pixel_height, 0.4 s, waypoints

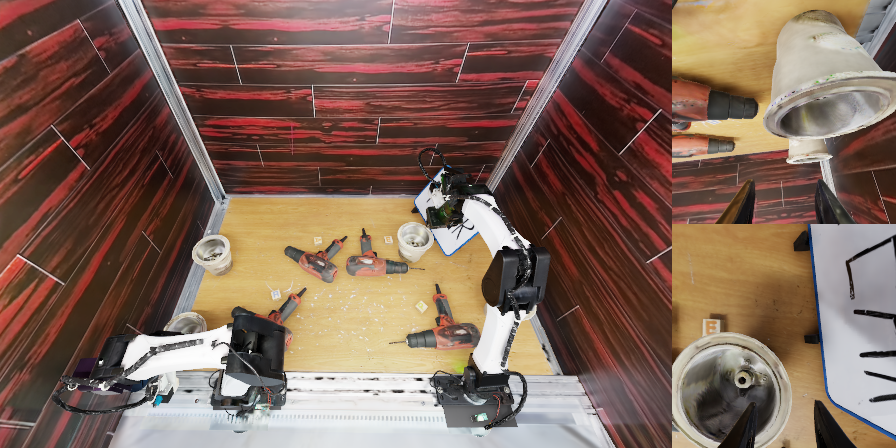R 324 738 600, -7 93 37, 99 1 15, 40. L -381 727 226, -2 80 61, -99 -9 9, 39. Camera 897, -1 78 63, 100 1 0

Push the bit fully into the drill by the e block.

R436228178494483501501 L196321200512535512505
